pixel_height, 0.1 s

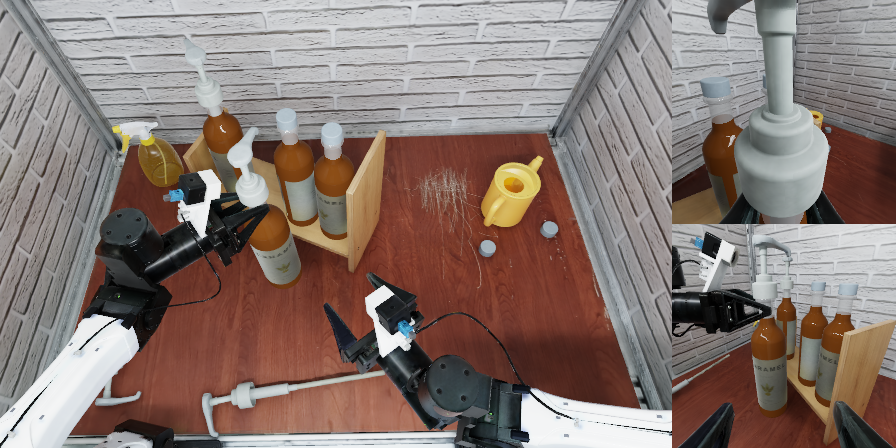R 6 591 237, -59 -3 81, 81 0 59, 70. L -142 566 380, 81 2 59, 59 -3 -81, 29. Camera 892, -3 86 52, 100 3 0

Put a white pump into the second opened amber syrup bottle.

R353297300500500500501 L233178367516484498471
